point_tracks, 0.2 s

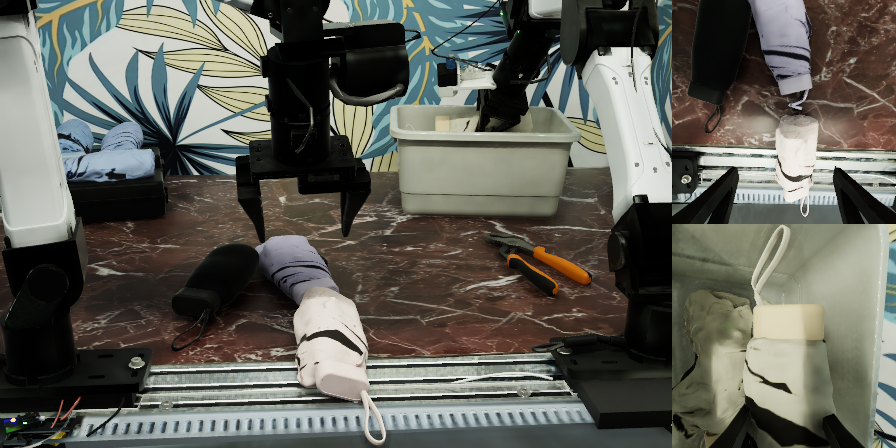R 246 -162 1275, -30 66 69, 6 -71 70, 47. L -34 3 801, 0 83 56, 99 -7 10, 83. Camera 416, 0 -94 -35
0: (516.4, 69.5, 1.191)
1: (484.8, 139.5, 1.251)
2: (481.8, 114.5, 1.298)
10: (300.4, 123.7, 0.733)
11: (352.2, 223.3, 0.806)
12: (253.9, 230.4, 0.796)

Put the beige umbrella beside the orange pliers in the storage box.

0: (515.0, 83.9, 1.212)
1: (481.9, 142.0, 1.290)
2: (480.9, 132.7, 1.306)
10: (320.1, 149.4, 0.717)
11: (366.7, 253.3, 0.787)
12: (265.9, 257.6, 0.773)
